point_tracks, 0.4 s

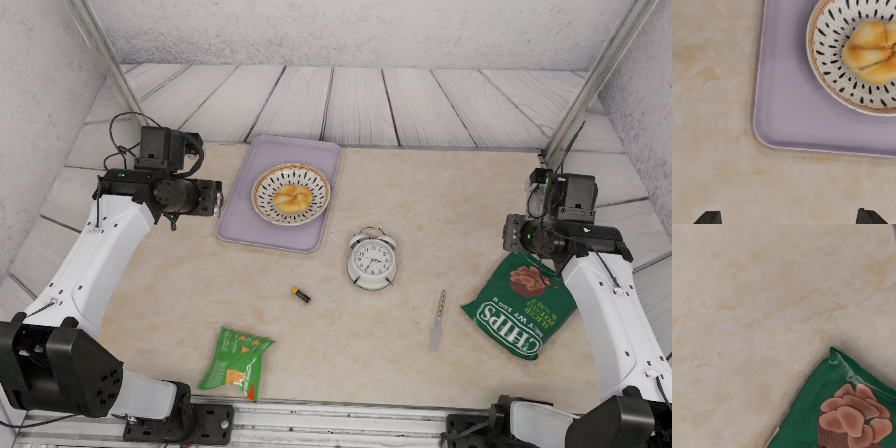R 354 16 778, 8 -5 100, 99 11 -8, 35. L -265 -50 799, 6 -1 100, 100 8 -6, 59. Camera 867, 0 -55 -83
0: (545.2, 237.4, 0.658)
1: (503.5, 230.6, 0.780)
2: (532.6, 233.7, 0.775)
10: (176.3, 195.3, 0.679)
11: (223.0, 200.5, 0.797)
12: (184.3, 197.7, 0.801)

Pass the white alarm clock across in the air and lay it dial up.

done
